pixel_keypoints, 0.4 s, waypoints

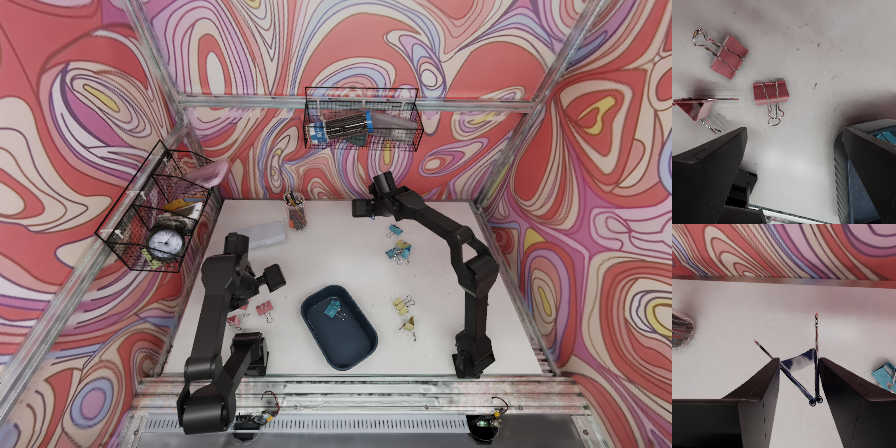R 126 -53 1000, -26 1 96, 96 -3 26, 25. L -221 204 790, 9 45 89, 90 -42 12, 70. Camera 883, 1 -64 -76

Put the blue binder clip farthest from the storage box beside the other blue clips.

R583479469567480482572481472 L407590500437597499410616501
